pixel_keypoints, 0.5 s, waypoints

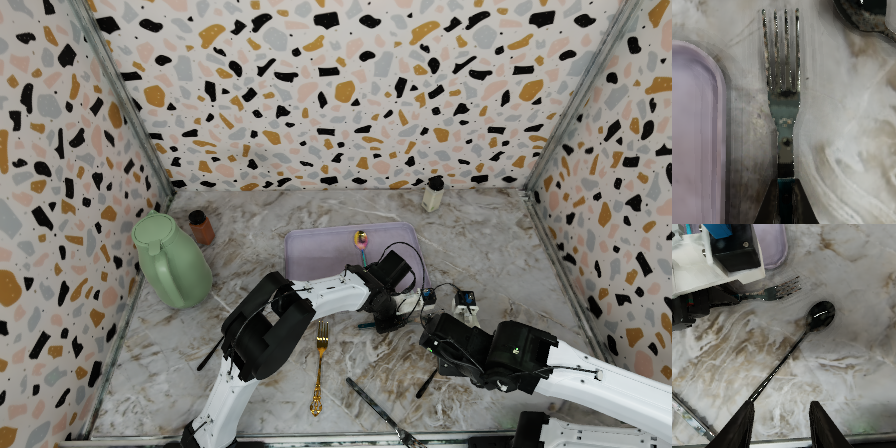R 234 251 743, 3 21 98, 100 4 -4, 39. L 154 236 920, 48 52 71, 12 76 -64, 11. Camera 875, 0 -64 -77

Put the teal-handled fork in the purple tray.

R638703500602688500635691500 L546597442566634451564621445
